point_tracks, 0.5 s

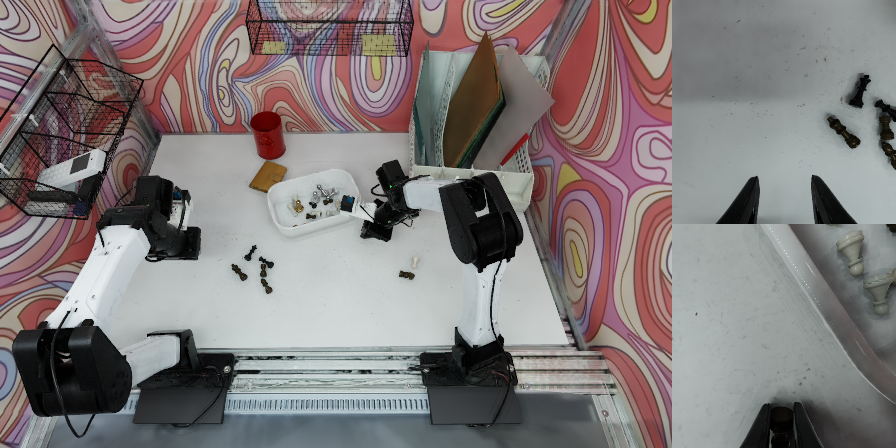R 78 24 1023, -45 41 79, 24 -80 56, 15. L -330 58 859, 1 25 97, 100 0 -2, 38. Camera 879, -1 -56 -83
0: (390.5, 213.3, 0.928)
1: (363.9, 238.1, 1.013)
2: (366.4, 227.6, 1.033)
10: (165.7, 238.4, 0.743)
11: (202.2, 249.8, 0.858)
12: (176.7, 249.7, 0.859)

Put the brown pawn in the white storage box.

0: (377.9, 169.2, 0.829)
1: (351.6, 195.3, 0.926)
2: (357.1, 187.4, 0.940)
10: (165.6, 238.4, 0.742)
11: (202.5, 249.8, 0.858)
12: (176.4, 249.7, 0.859)
